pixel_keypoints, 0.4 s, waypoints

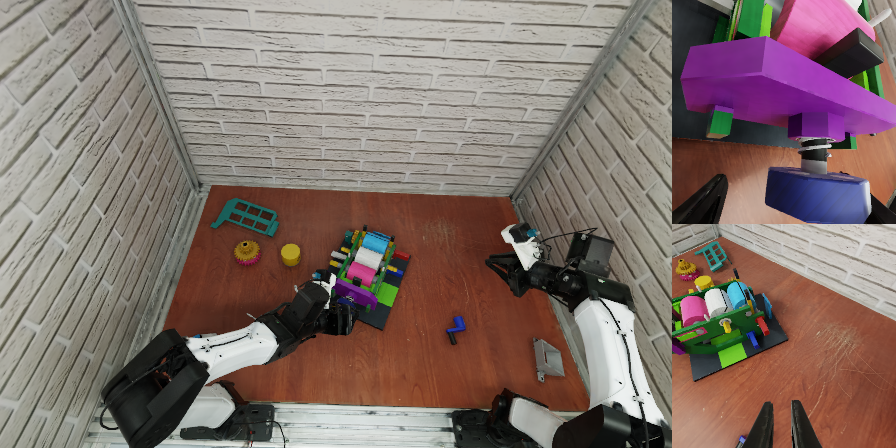R 361 86 777, -54 -19 82, 78 -48 40, 15. L 15 226 860, 59 4 80, 81 -7 -59, 79. Camera 905, 4 -61 -79

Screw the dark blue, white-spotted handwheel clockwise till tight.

R711581500652561502659550498 L468641516523621464500628496
